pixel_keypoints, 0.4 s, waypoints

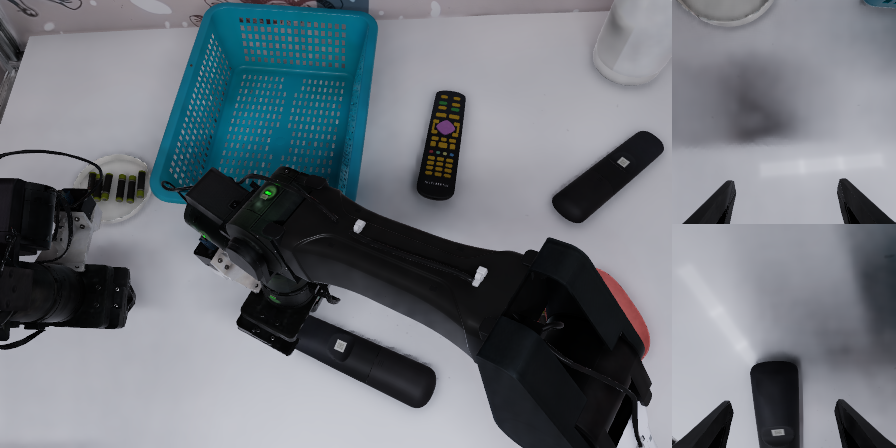R -49 103 705, 0 43 90, 47 -80 38, 72. L -286 88 704, 7 16 98, 100 3 -7, 69. Camera 724, -3 -47 -88

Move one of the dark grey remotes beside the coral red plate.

R454582501447689496482595497 L200596482296592488220591486
